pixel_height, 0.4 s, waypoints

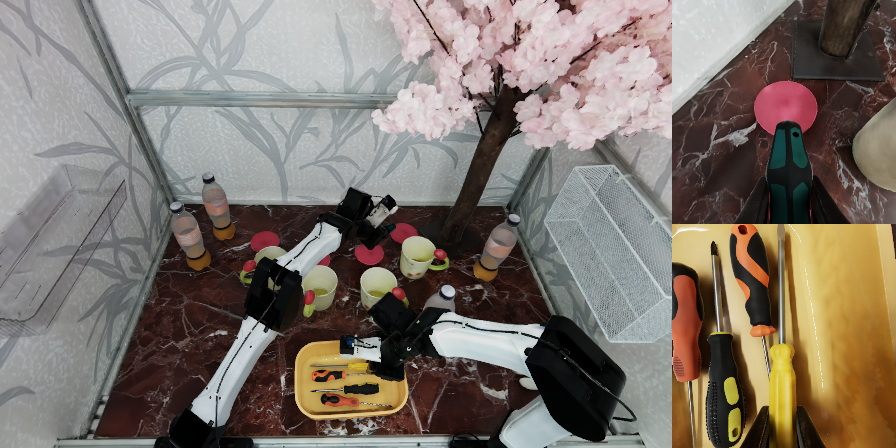R 101 851 322, -39 92 2, 7 1 100, 16. L 153 814 705, 64 64 43, 55 1 -83, 29. Camera 886, 2 74 67, 100 -2 0

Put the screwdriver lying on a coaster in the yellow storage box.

R371367035500500500484 L381235063499501500471
